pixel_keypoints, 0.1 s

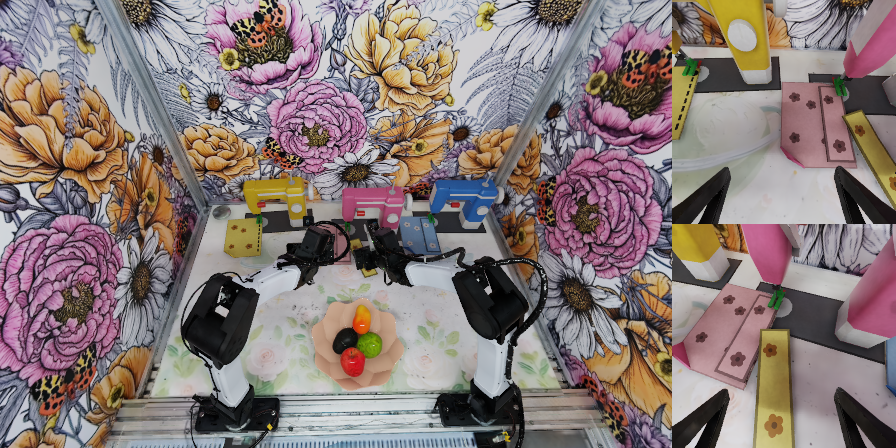R 110 86 1020, -26 -14 95, 94 -25 22, 94. L -77 78 979, -2 -17 99, 100 -4 1, 93. Camera 912, 0 -65 -76

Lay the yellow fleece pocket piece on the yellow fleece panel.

R554550483520544485555531486 L473552500495535500457538500
